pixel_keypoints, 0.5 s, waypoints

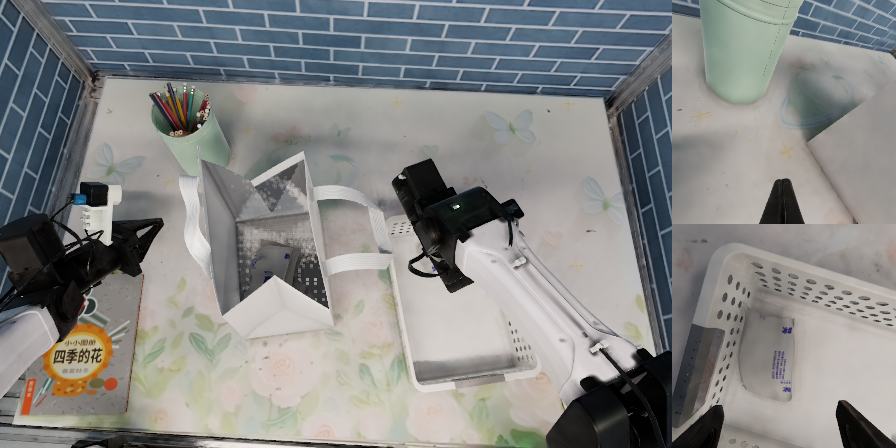R 193 44 724, 31 15 94, 44 85 -28, 79. L -308 2 735, 53 -49 69, 84 24 -48, 0. Camera 796, 1 -34 -94

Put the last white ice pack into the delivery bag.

R590539597586509577606581590 L256559500325504500317499500
